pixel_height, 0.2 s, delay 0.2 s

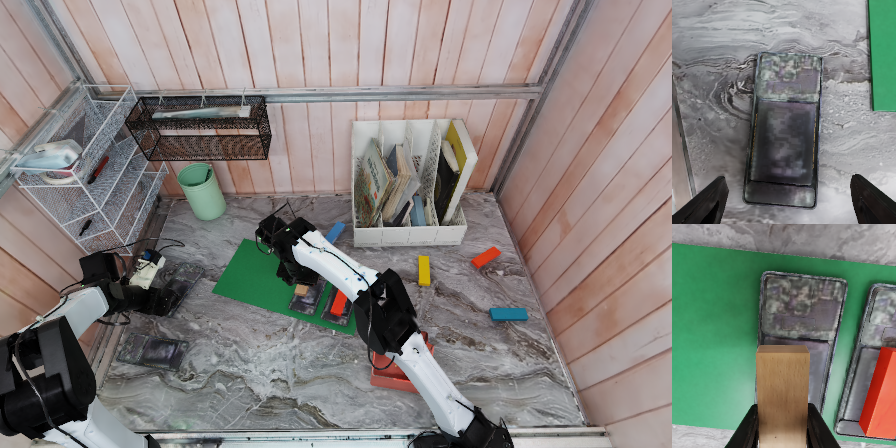R -104 820 480, 3 98 20, 98 2 -22, 30. L -480 831 445, 15 84 52, 96 0 -28, 89. Camera 889, -2 78 63, 100 2 0

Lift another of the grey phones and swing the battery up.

R306277076504511496485 L161293061503505498501
